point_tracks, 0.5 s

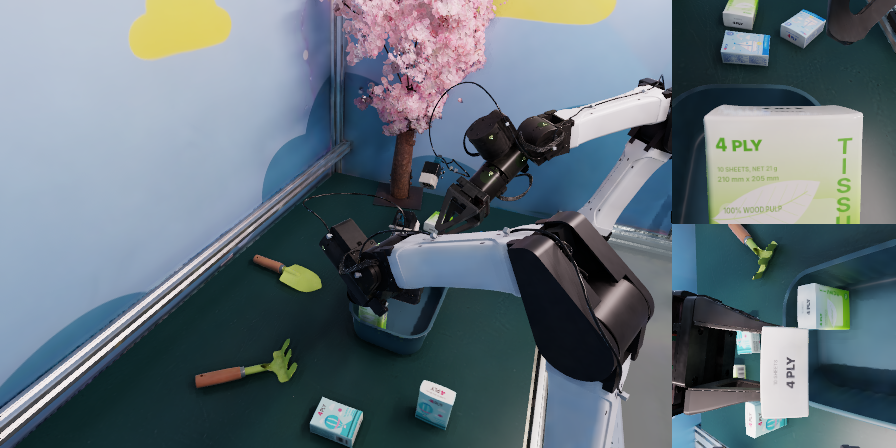R 201 10 778, -68 73 3, 34 28 90, 49. L 136 91 770, 49 0 87, 86 19 -48, 45. Camera 651, 0 -83 -56
0: (487.2, 182.3, 0.774)
1: (440.9, 224.2, 0.747)
2: (445.0, 234.0, 0.809)
10: (383.8, 281.0, 0.665)
11: (425.7, 277.3, 0.754)
12: (392.9, 268.7, 0.786)

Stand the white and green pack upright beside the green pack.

0: (486.8, 181.6, 0.772)
1: (439.7, 222.3, 0.744)
2: (443.3, 232.6, 0.807)
10: (383.0, 279.3, 0.664)
11: (423.9, 275.5, 0.754)
12: (392.8, 266.8, 0.783)
